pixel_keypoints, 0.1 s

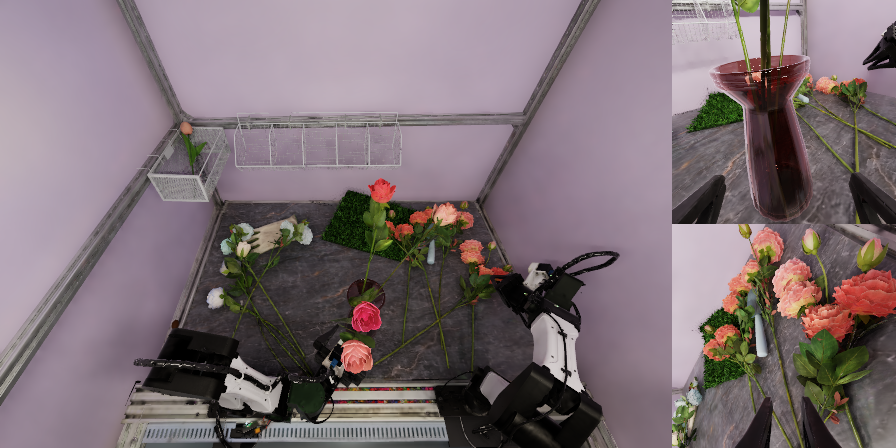R 473 169 817, -11 -22 97, 60 76 24, 23. L 39 298 707, 56 -60 57, 82 49 -30, 93. Camera 878, -1 -65 -76

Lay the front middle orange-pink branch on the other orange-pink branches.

R691614500655575499663595501 L484744505529701519491659508
